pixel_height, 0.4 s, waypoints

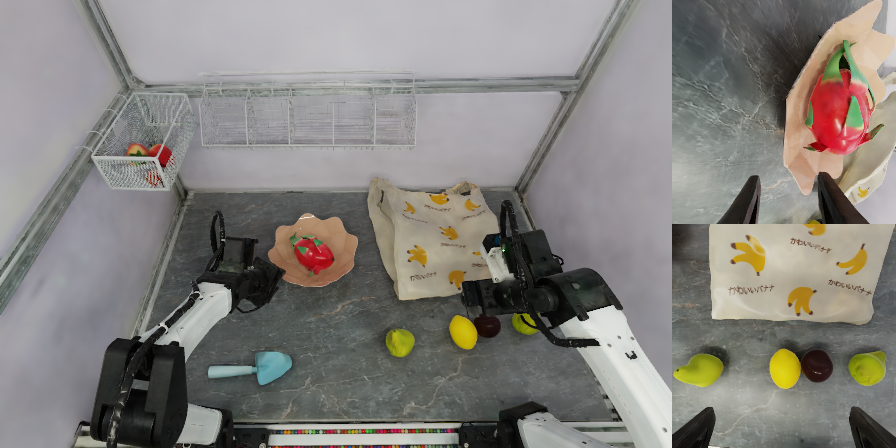R 308 669 351, -6 89 45, 99 0 14, 96. L -153 788 461, 35 78 52, 42 -63 65, 41. Camera 891, 0 78 63, 100 1 0

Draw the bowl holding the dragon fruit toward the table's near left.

R487296221500500500501 L289279060500499501499
